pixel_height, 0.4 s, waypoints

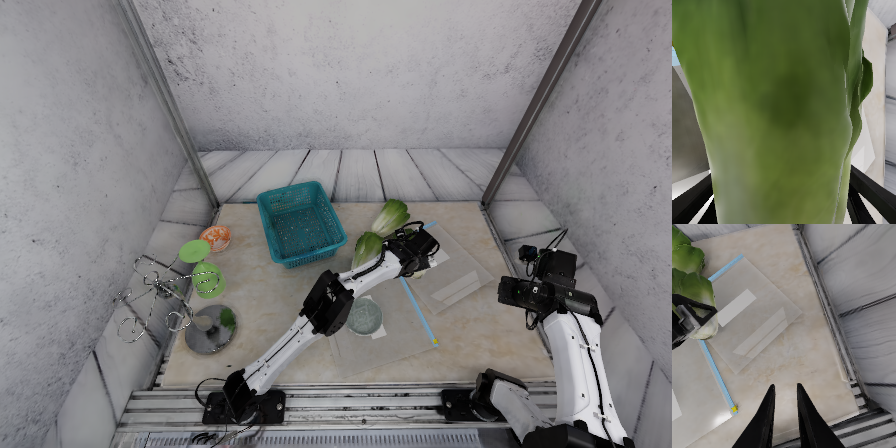R 454 683 368, 14 82 55, 97 0 -25, 24. L 269 833 553, 36 80 48, 89 -44 8, 95. Camera 878, 0 75 66, 100 0 0

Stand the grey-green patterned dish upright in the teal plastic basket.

R508290195500500500501 L405255119499500505501
